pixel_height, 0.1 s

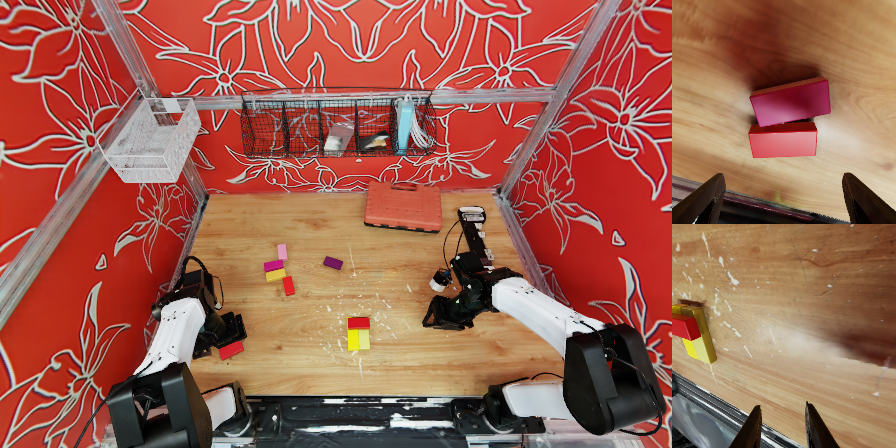R 232 801 311, -46 89 -2, 89 46 0, 33. L -302 807 265, 1 100 -2, 91 0 41, 81. Camera 869, -2 78 63, 100 2 0

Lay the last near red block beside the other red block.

R431324068500500500499 L227344049502496500501
